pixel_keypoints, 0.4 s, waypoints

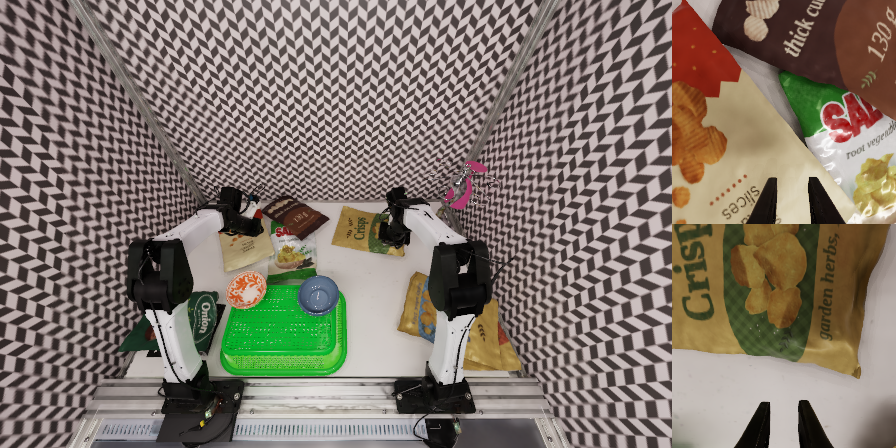R 190 68 849, -5 45 89, 98 20 -4, 18. L -299 23 903, 22 21 95, 96 13 -25, 22. Camera 793, -1 -64 -77

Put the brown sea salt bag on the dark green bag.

R541489568533506567545510559 L420485606448492575439484589
